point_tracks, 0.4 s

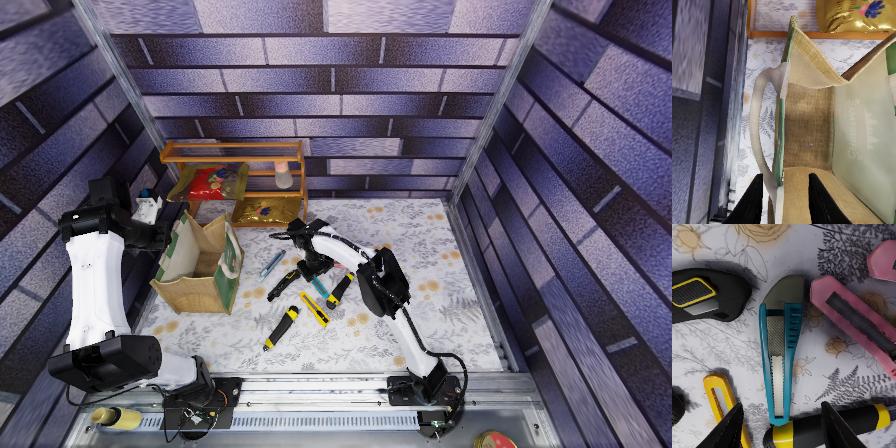R -67 175 930, -2 62 78, 81 -45 38, 56. L -462 42 722, -11 19 98, 99 -2 11, 32. Camera 880, 0 -64 -76
0: (314.9, 256.8, 0.836)
1: (306.8, 281.4, 0.916)
2: (325.4, 269.8, 0.945)
10: (133.6, 232.8, 0.605)
11: (172.0, 239.7, 0.725)
12: (151.0, 240.2, 0.719)

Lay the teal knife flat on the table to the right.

0: (313.0, 263.4, 0.869)
1: (306.0, 287.5, 0.946)
2: (324.1, 276.0, 0.975)
10: (133.7, 232.8, 0.605)
11: (172.0, 239.7, 0.725)
12: (151.0, 240.2, 0.719)
